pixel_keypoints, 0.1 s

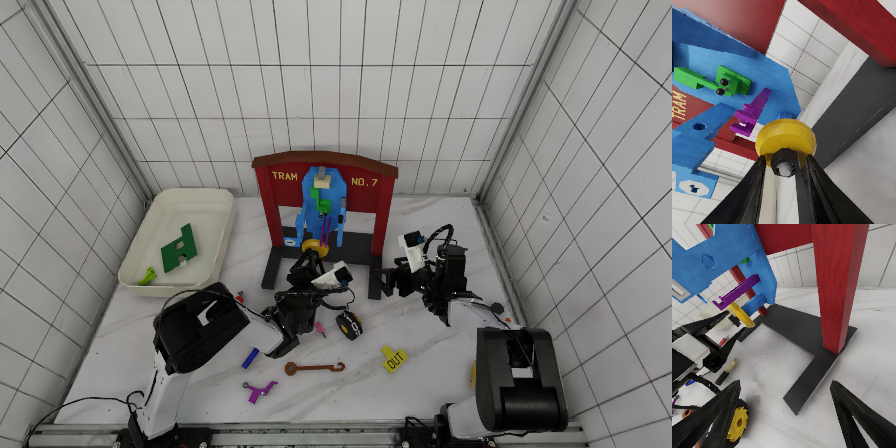R 130 111 892, -69 -21 70, 73 -23 65, 92. L -59 87 912, 11 -77 63, 47 60 65, 41. Camera 880, 0 -64 -76

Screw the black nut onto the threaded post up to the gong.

R591588500535576497565555503 L469612501488556490465542511
